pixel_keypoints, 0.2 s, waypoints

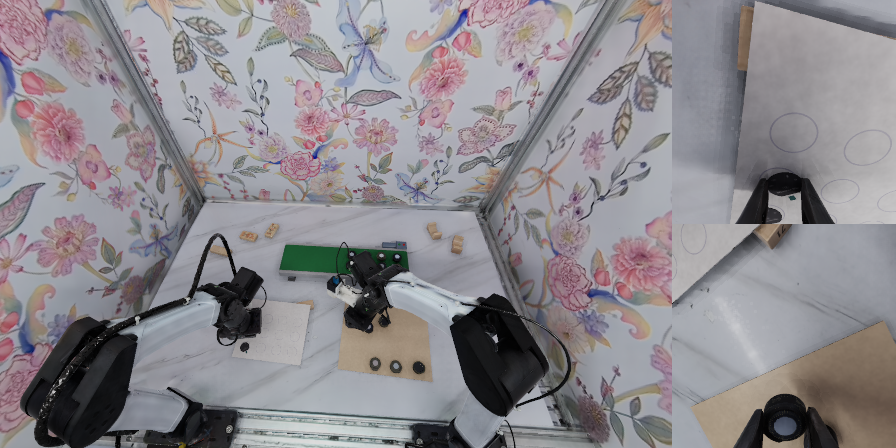R 45 267 772, -34 61 71, 55 -49 68, 29. L -242 301 782, 2 58 82, 99 -11 6, 24. Camera 809, -1 -65 -76

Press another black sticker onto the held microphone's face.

R542611470510646457518633457 L401642501419660500407662500
